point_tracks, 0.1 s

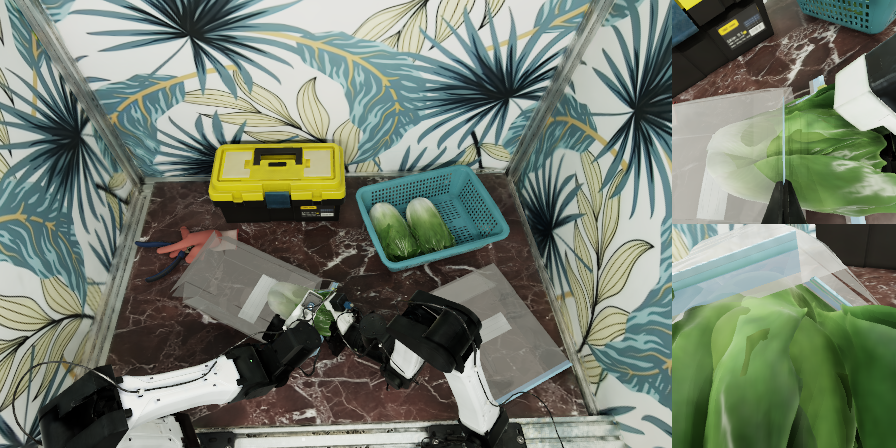R -44 229 1001, -82 -28 50, 56 -53 63, 24. L -80 205 917, 17 -34 93, 87 50 3, 1. Camera 996, 1 -56 -83
0: (359.8, 339.3, 0.941)
1: (312.3, 324.8, 0.987)
2: (323.1, 312.5, 1.015)
10: (284.7, 349.9, 0.805)
11: (304.0, 318.8, 0.917)
12: (295.8, 314.1, 0.916)

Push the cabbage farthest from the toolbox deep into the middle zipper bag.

0: (351.6, 332.2, 0.941)
1: (304.0, 314.2, 0.978)
2: (315.1, 302.0, 1.006)
10: (289.2, 354.1, 0.800)
11: (313.9, 325.9, 0.910)
12: (306.4, 320.8, 0.912)
